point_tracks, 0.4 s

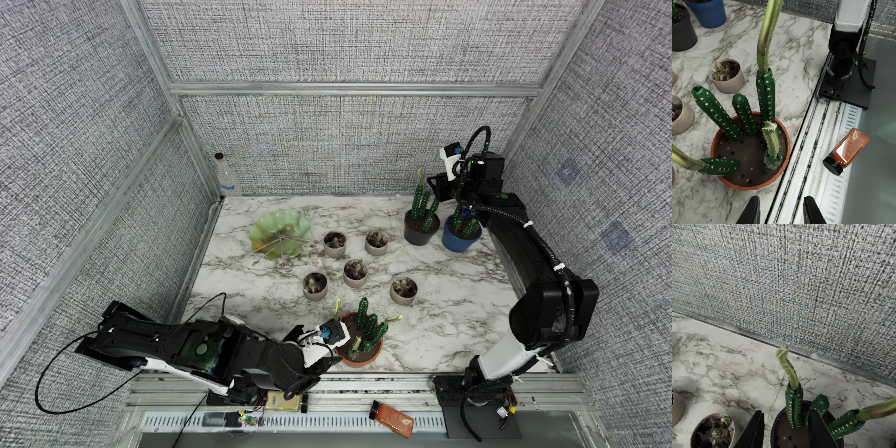R 295 -133 832, -34 -37 86, 93 -28 24, 27. L -6 261 566, 74 16 65, 36 72 -60, 27. Camera 876, 1 -64 -77
0: (464.4, 190.0, 0.728)
1: (428.0, 181.2, 0.826)
2: (441.3, 177.4, 0.838)
10: (281.6, 362.0, 0.488)
11: (337.2, 364.4, 0.552)
12: (328.9, 341.5, 0.580)

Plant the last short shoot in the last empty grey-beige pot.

0: (464.6, 189.7, 0.726)
1: (427.9, 180.3, 0.822)
2: (441.3, 176.2, 0.834)
10: (278.5, 359.6, 0.487)
11: (335.1, 360.3, 0.551)
12: (326.1, 337.5, 0.580)
